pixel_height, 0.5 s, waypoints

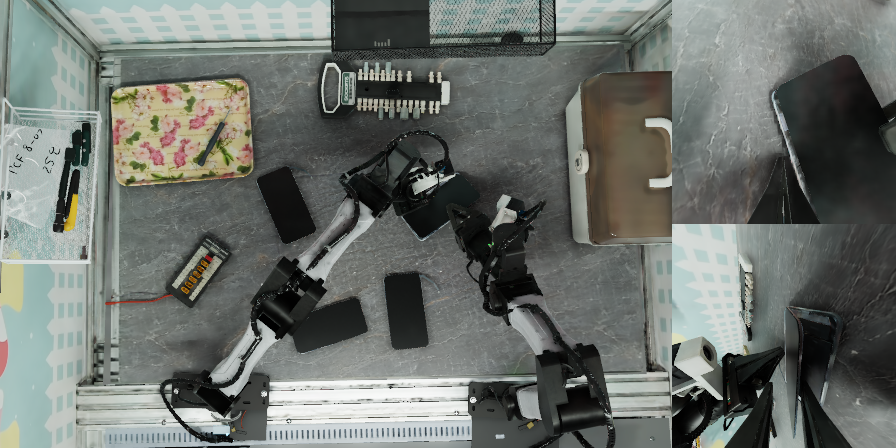R 246 1402 155, -46 56 69, 32 83 -46, 25. L 188 1440 211, 61 79 10, 30 -11 -95, 0. Camera 1457, 0 100 9, 100 0 0

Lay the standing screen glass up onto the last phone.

R457214055483500487501 L423188017
